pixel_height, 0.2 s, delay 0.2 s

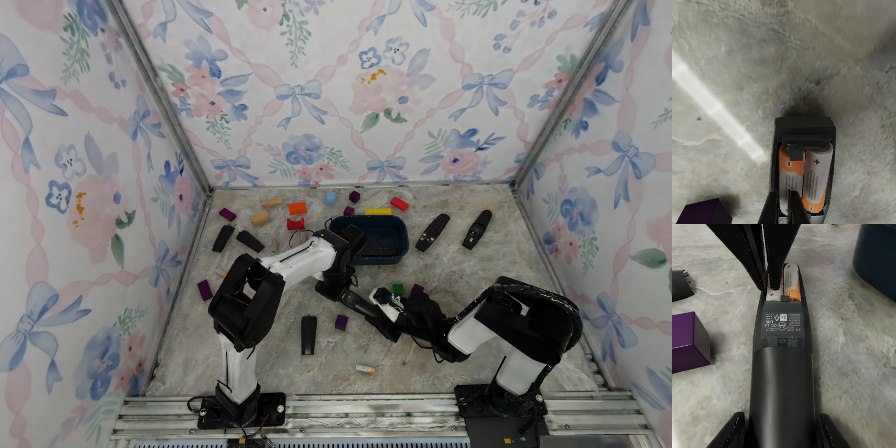R 86 865 347, -72 50 47, 55 0 84, 39. L -15 841 399, 3 100 3, 55 -4 83, 7. Camera 882, -2 80 61, 100 2 0

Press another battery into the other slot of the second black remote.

R374312017500500500461 L330293064522514518511
